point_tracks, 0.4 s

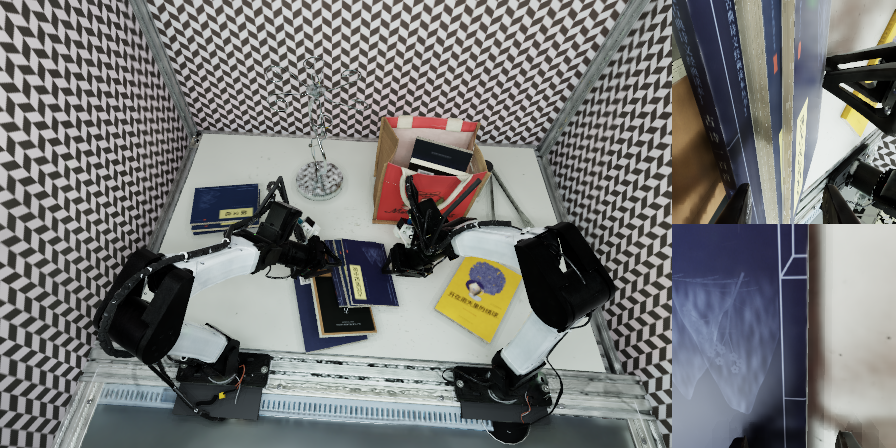R 143 119 932, -50 44 75, 87 20 46, 37. L -8 98 871, 76 28 58, 63 -51 -58, 30. Camera 867, 0 -55 -83
0: (424.3, 252.9, 0.842)
1: (383.3, 269.3, 0.919)
2: (401.1, 272.3, 0.945)
10: (290.6, 253.4, 0.801)
11: (339.4, 260.6, 0.856)
12: (326.1, 270.1, 0.885)

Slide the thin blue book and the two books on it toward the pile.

0: (420.8, 253.1, 0.841)
1: (380.4, 269.6, 0.918)
2: (398.2, 272.7, 0.944)
10: (290.5, 253.3, 0.803)
11: (339.6, 260.8, 0.857)
12: (326.4, 270.2, 0.887)
